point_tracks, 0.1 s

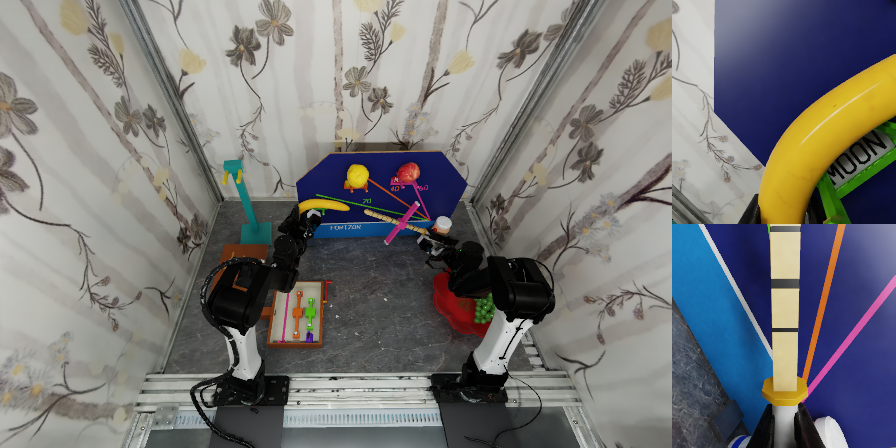R 338 36 990, -39 -63 67, 47 -76 -45, 13. L -119 -46 912, 12 -87 47, 75 39 54, 29. Camera 912, 1 -63 -78
0: (451.4, 257.5, 0.910)
1: (426.4, 237.3, 0.998)
2: (432.1, 230.4, 0.983)
10: (293.6, 242.9, 0.855)
11: (306.4, 213.4, 0.925)
12: (294.3, 207.2, 0.898)

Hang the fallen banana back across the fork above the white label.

0: (451.4, 257.5, 0.909)
1: (427.5, 235.9, 0.994)
2: (430.9, 231.8, 0.986)
10: (293.6, 242.9, 0.855)
11: (306.3, 213.3, 0.925)
12: (294.5, 207.2, 0.899)
